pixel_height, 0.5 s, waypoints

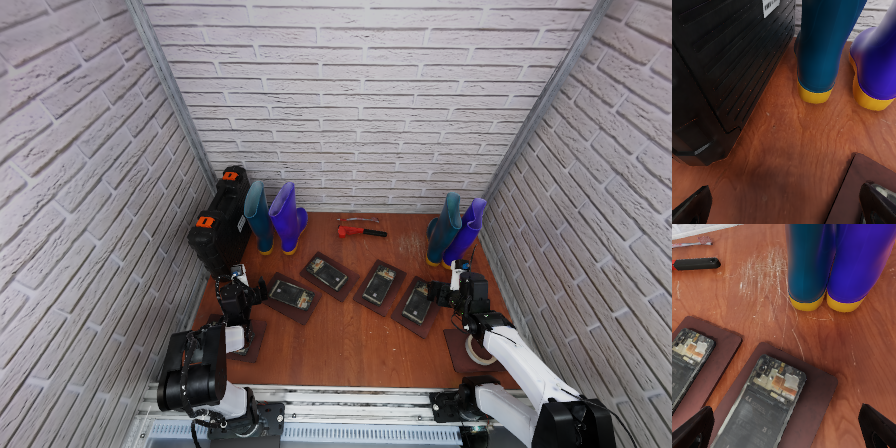R 359 810 413, -2 66 75, 99 13 -9, 94. L -302 850 449, -16 42 89, 98 -1 18, 94. Camera 936, 1 77 64, 100 -1 0

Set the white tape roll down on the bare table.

R475316122442554521500
